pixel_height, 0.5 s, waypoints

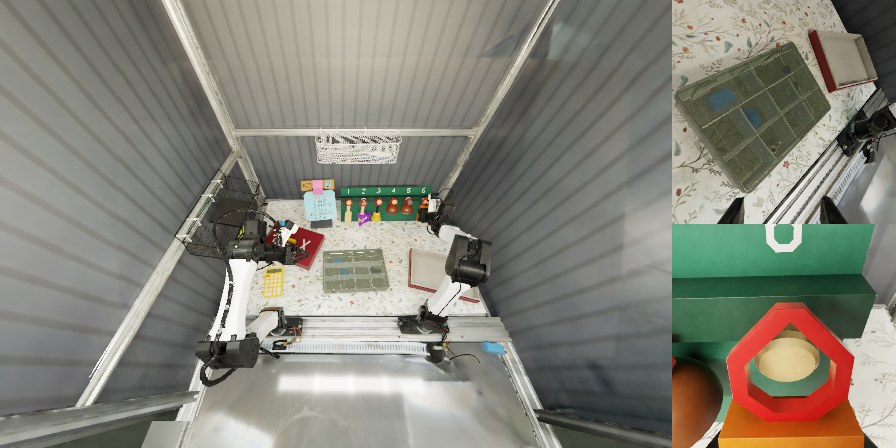R 457 749 666, 1 47 88, 100 -1 -1, 55. L -134 619 341, 76 58 28, 63 -59 -50, 40. Camera 897, -1 79 61, 100 2 0

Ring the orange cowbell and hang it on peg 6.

R424211137502500501459 L303254278500500500499
